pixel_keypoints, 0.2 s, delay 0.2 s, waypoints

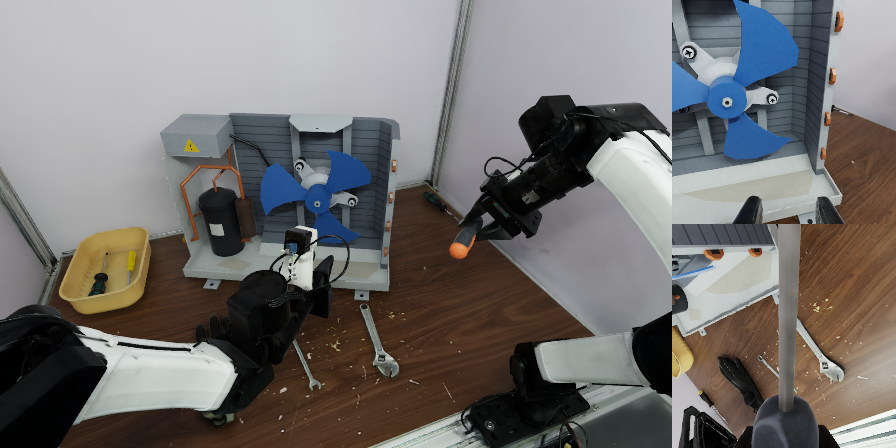R 232 7 627, -48 49 73, 69 72 -4, 25. L -29 64 639, 35 -54 76, 94 21 -28, 30. Camera 657, 0 -80 -59

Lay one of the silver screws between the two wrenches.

R696447500631500499640512501 L467605581508544569480534570
